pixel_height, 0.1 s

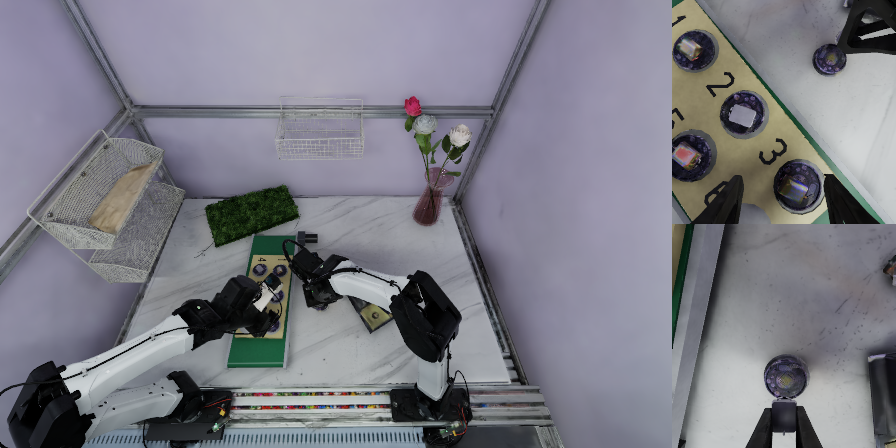R -42 832 399, -10 96 25, 96 2 29, 15. L -185 795 338, 35 83 43, 77 1 -64, 57. Camera 897, 0 77 63, 100 0 0

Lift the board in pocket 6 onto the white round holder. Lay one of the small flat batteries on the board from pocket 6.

R320297052505505499495 L268312102500500500501
